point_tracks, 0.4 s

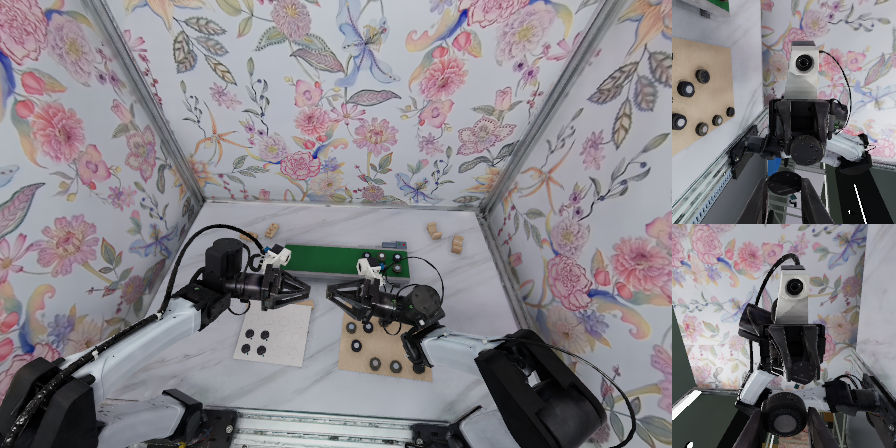R -3 154 618, -97 -23 3, -14 67 73, 30. L -73 153 629, 98 13 14, 19 -67 -72, 24. Camera 809, -1 -65 -76
0: (387.6, 306.0, 0.615)
1: (336.3, 287.5, 0.600)
2: (333.3, 298.5, 0.636)
10: (249.4, 286.3, 0.613)
11: (304.8, 286.8, 0.614)
12: (302.7, 296.4, 0.645)

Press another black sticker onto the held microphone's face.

0: (387.5, 306.2, 0.616)
1: (335.9, 289.0, 0.605)
2: (333.5, 297.7, 0.633)
10: (248.2, 284.1, 0.602)
11: (304.2, 285.5, 0.600)
12: (302.9, 293.8, 0.630)
